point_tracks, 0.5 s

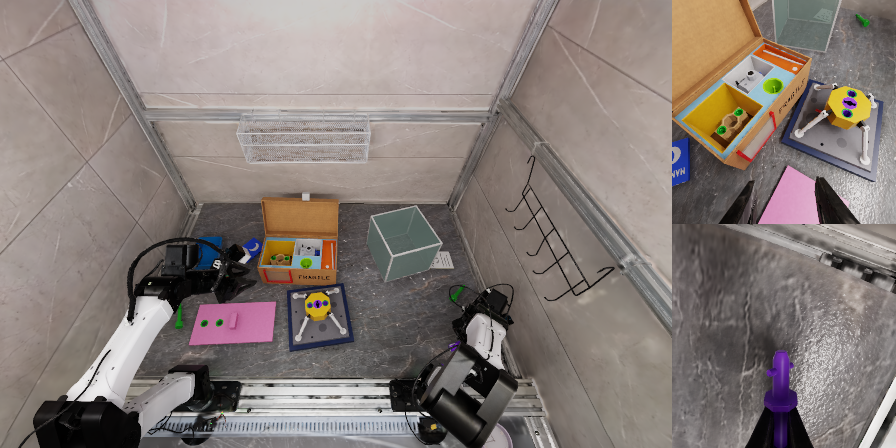R 398 351 834, 26 54 80, 32 73 -60, 9. L -245 149 774, 67 5 74, 55 64 -54, 40. Camera 905, 1 -65 -76
0: (474.2, 331.6, 0.738)
1: (465.5, 336.1, 0.843)
2: (471.5, 345.8, 0.826)
10: (204.0, 282.0, 0.686)
11: (252.1, 285.6, 0.758)
12: (244.0, 269.7, 0.790)

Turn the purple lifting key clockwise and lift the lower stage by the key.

0: (458.7, 317.8, 0.733)
1: (442.8, 327.6, 0.835)
2: (446.6, 334.1, 0.823)
10: (222.1, 280.6, 0.673)
11: (272.1, 282.2, 0.732)
12: (264.5, 265.0, 0.765)
